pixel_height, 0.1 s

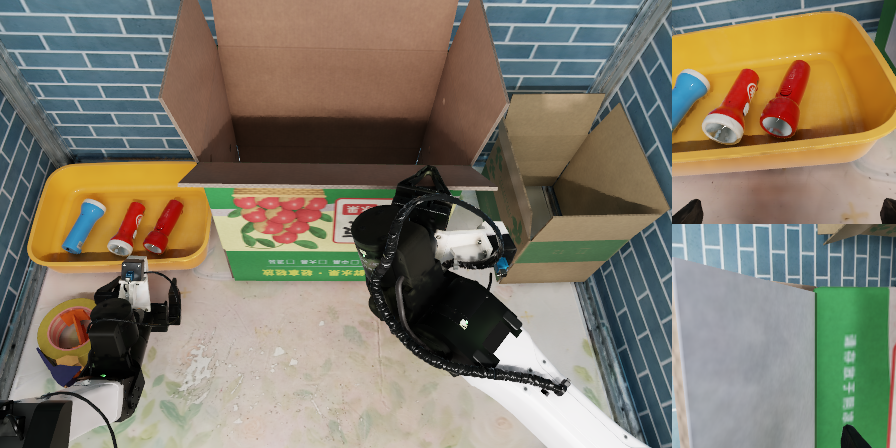R 137 532 377, 29 21 93, 0 97 -22, 58. L -314 866 394, -9 39 92, 99 13 4, 94. Camera 963, 3 85 52, 100 -4 0

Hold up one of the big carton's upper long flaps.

R426205417509500503482
